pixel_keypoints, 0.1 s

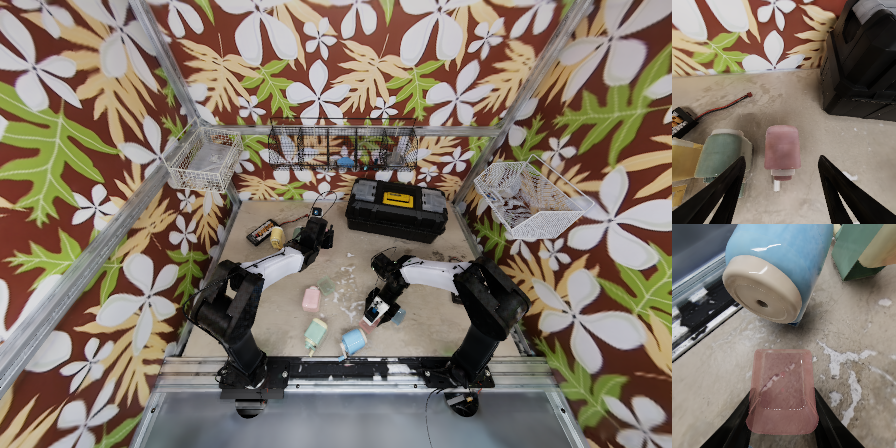R 128 327 732, -42 84 33, -73 -54 43, 53. L -66 34 835, 8 -26 96, 100 7 -6, 75. Camera 795, 0 -63 -78

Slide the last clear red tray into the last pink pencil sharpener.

R555600485541643498533634475 L477536470495532479469528479
